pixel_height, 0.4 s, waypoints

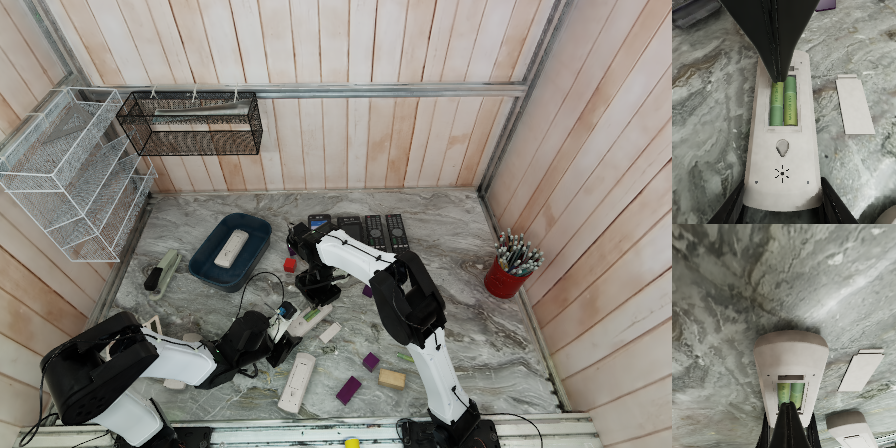R -63 845 436, -15 98 -15, 69 0 -73, 0. L -121 877 376, 56 63 54, 69 0 -72, 48. Camera 891, -1 77 64, 100 1 0

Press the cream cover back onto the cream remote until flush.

R328318055512499509500 L291333013500500500493
